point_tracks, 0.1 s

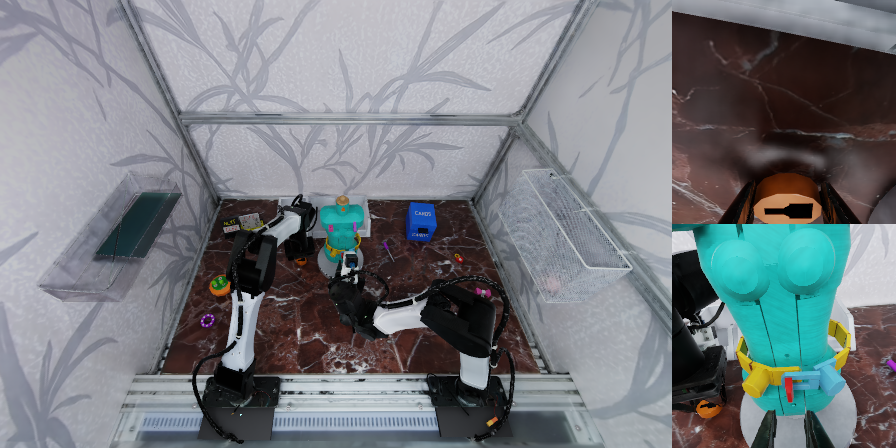R 24 127 862, -9 -64 76, 99 4 15, 17. L -129 132 1018, -1 63 77, 98 -16 15, 37. Camera 887, 1 -63 -77
0: (348.3, 296.6, 0.770)
1: (337.9, 264.3, 0.859)
2: (349.4, 264.5, 0.865)
10: (298.2, 240.4, 0.925)
11: (308.9, 258.0, 1.022)
12: (293.7, 260.8, 1.014)

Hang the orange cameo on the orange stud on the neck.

0: (348.3, 296.6, 0.771)
1: (338.0, 264.3, 0.859)
2: (349.3, 264.6, 0.865)
10: (297.7, 236.6, 0.906)
11: (307.6, 255.1, 1.003)
12: (294.2, 257.5, 0.996)
